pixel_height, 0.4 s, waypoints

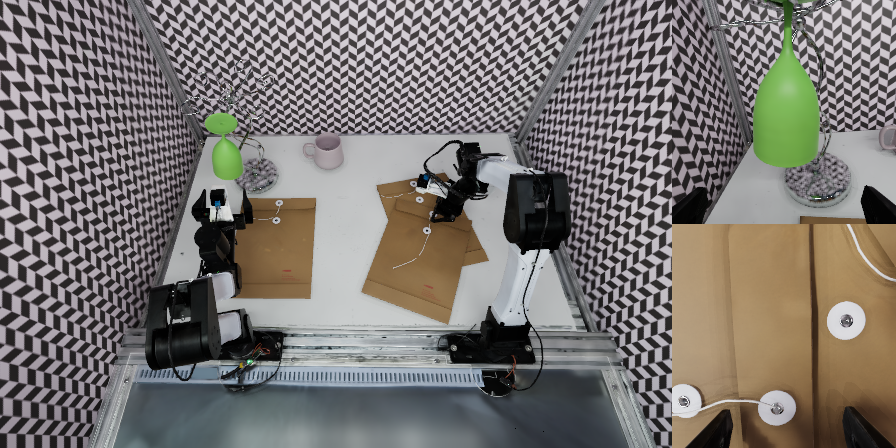R 287 867 590, -33 94 10, 40 4 92, 68. L -303 698 535, -12 -7 99, 98 16 13, 94. Camera 895, -2 85 53, 100 2 0

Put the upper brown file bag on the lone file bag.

R436216009498501501499 L225194197500500500500
